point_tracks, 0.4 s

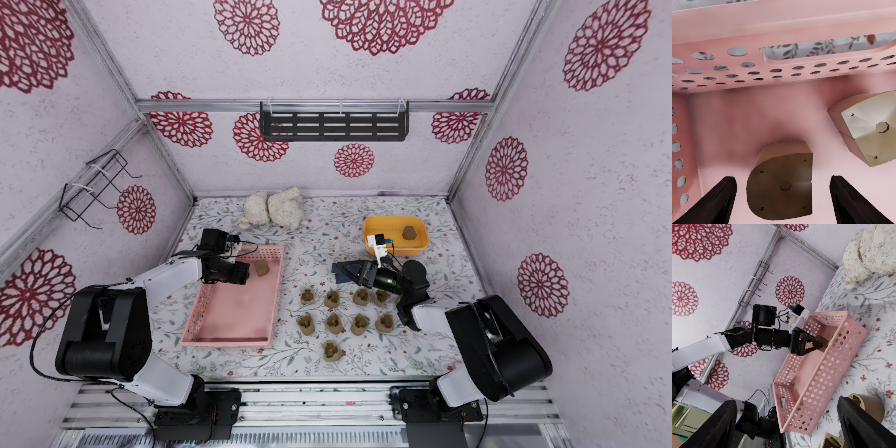R 21 117 688, -95 -27 18, 13 19 97, 72. L -333 169 841, 4 31 95, 99 9 -7, 67. Camera 799, 0 -64 -77
0: (386.8, 280.2, 0.666)
1: (342.0, 266.2, 0.643)
2: (345.4, 267.0, 0.732)
10: (219.4, 269.4, 0.727)
11: (249.1, 275.7, 0.838)
12: (224.1, 273.1, 0.844)

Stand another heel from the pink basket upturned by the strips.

0: (386.8, 280.2, 0.666)
1: (342.0, 266.2, 0.643)
2: (345.4, 266.9, 0.733)
10: (222.0, 273.5, 0.746)
11: (248.3, 278.3, 0.858)
12: (228.8, 276.3, 0.863)
